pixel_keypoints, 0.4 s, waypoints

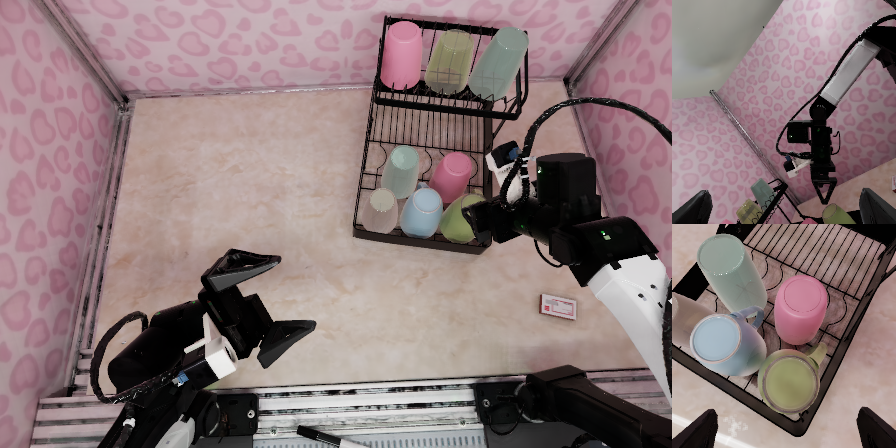R 272 -36 734, -23 -24 94, 92 -36 14, 90. L -56 86 498, 90 -30 -32, 41 86 32, 90. Camera 860, -1 -38 -93

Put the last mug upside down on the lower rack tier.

R700491497625485496680451497 L374642499
